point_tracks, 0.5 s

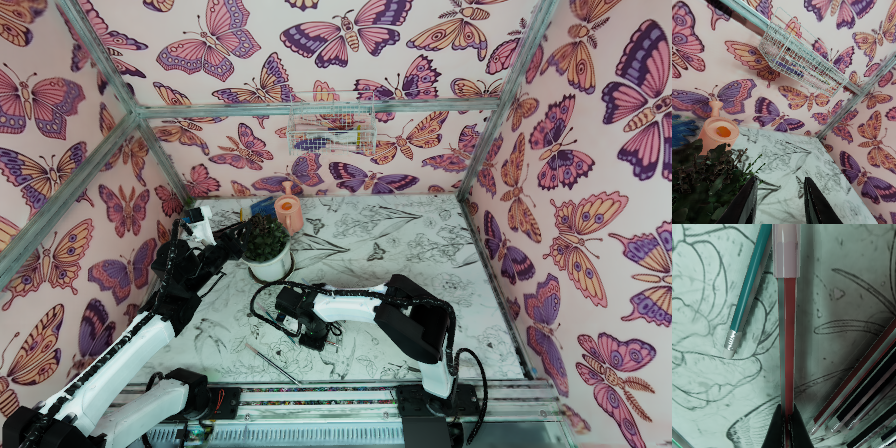R -54 330 824, -2 63 77, 31 -73 61, 6. L -232 5 718, 46 -66 59, 75 -7 -66, 33. Camera 864, -2 -64 -77
0: (316.2, 323.2, 0.731)
1: (315.8, 342.7, 0.816)
2: (319.0, 333.8, 0.832)
10: (209.6, 261.2, 0.647)
11: (249.7, 225.1, 0.700)
12: (238.4, 226.6, 0.736)

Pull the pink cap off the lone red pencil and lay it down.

0: (332.7, 301.9, 0.699)
1: (315.8, 317.5, 0.787)
2: (319.2, 311.4, 0.799)
10: (209.6, 261.2, 0.647)
11: (249.6, 225.1, 0.701)
12: (238.5, 226.6, 0.735)
